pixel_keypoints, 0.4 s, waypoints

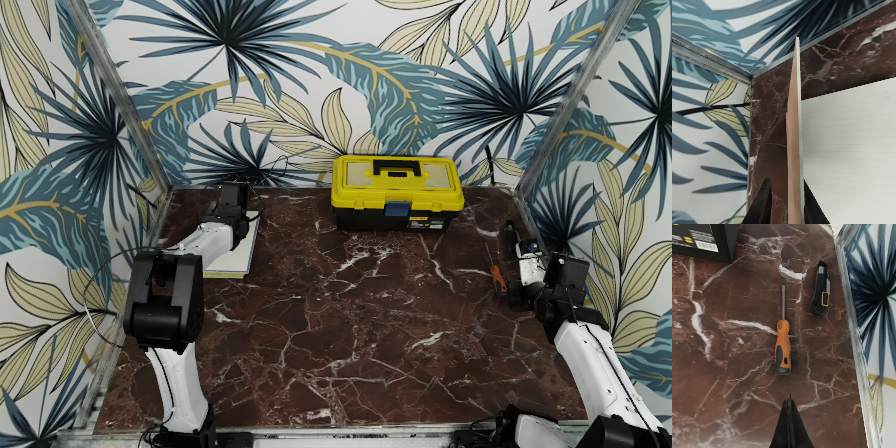R 417 137 858, 11 -9 99, 99 -12 -12, 0. L -309 -20 995, -47 -15 87, 77 40 49, 20. Camera 897, 1 -62 -78

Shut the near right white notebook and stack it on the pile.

L397505510397501513376487502
